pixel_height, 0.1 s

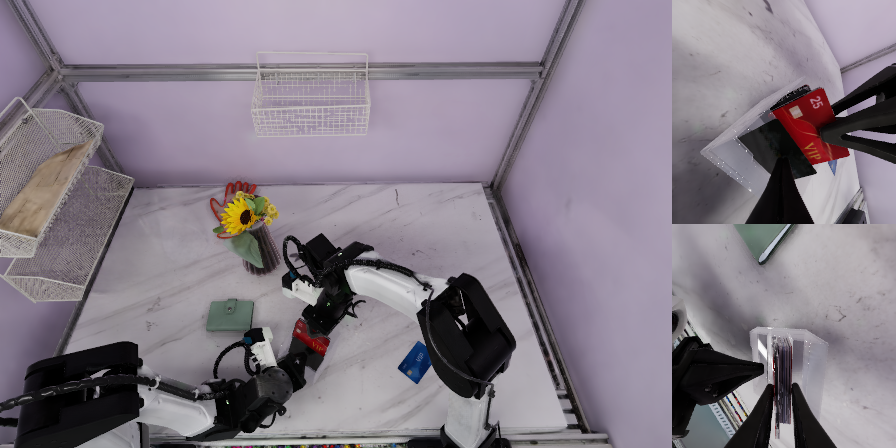R -47 799 354, -36 92 -14, 53 33 78, 16. L -77 837 305, 44 52 73, 68 -72 11, 0. Camera 882, 0 78 63, 100 0 0

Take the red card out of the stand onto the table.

R317328081501500499496 L301361041498502502500
